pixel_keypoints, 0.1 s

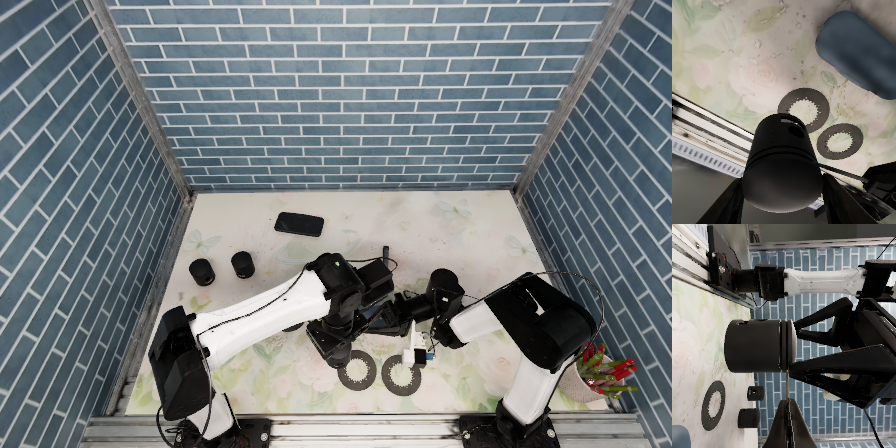R 67 225 763, -94 27 -21, -1 -64 -77, 2. L 3 244 726, 0 65 76, 81 -45 38, 56. Camera 889, 0 -64 -77

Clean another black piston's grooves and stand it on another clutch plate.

R586626501535651502536646509 L502636503508668492494683513
